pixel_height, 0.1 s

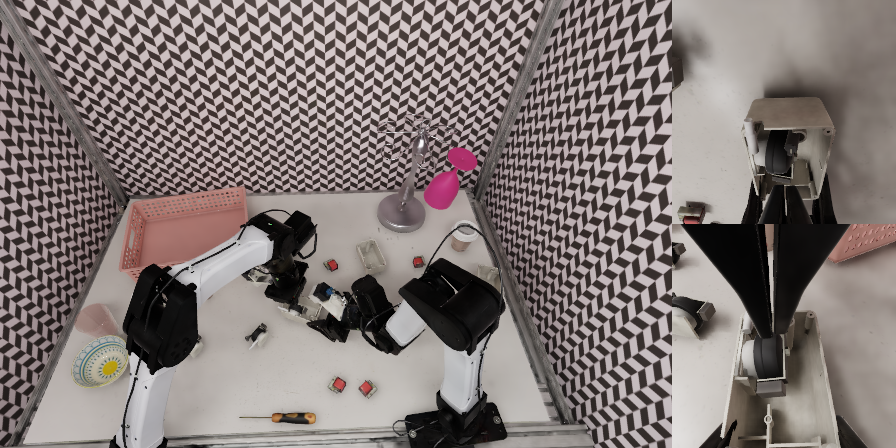R -49 845 428, -83 46 31, 35 0 94, 56. L -98 796 443, 13 99 -4, 35 -1 94, 0. Camera 874, 0 76 65, 100 0 0

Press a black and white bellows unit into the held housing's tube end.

R317314028499502498460 L294303062499499500500
